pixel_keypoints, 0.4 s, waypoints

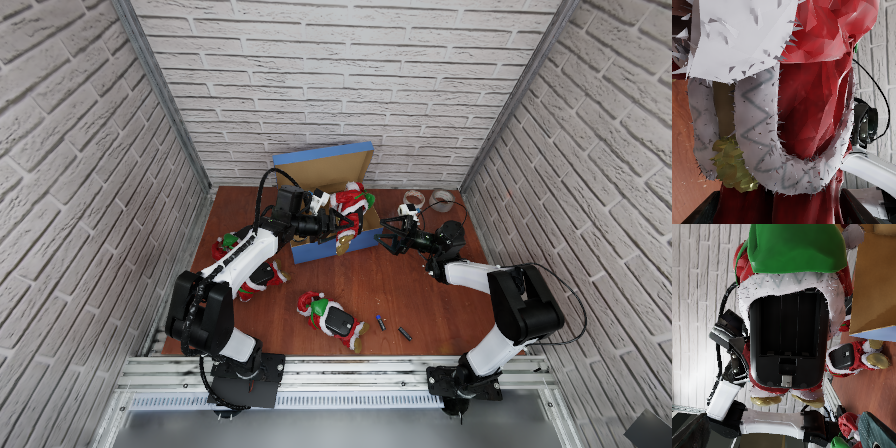R 134 20 795, -97 -25 6, -8 50 86, 92. L 22 13 785, 91 8 41, 40 -40 -83, 69. Camera 886, 4 -61 -79

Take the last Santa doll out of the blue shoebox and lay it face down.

R560518505525483507518516511 L468502500513498506502514494
